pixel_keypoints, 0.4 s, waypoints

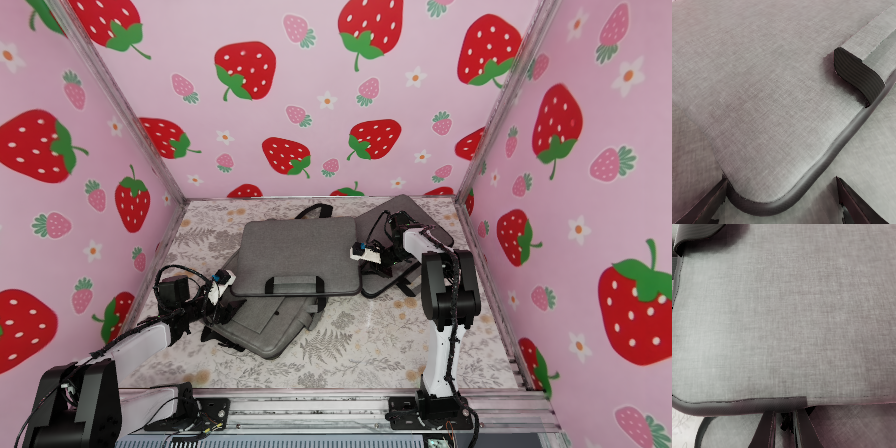R 89 150 939, -67 46 59, 2 -77 63, 15. L -304 215 878, 56 -11 82, 72 55 -42, 71. Camera 879, -2 -63 -78

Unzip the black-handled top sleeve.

R557547501529577500528559506 L363627500408620502393594498
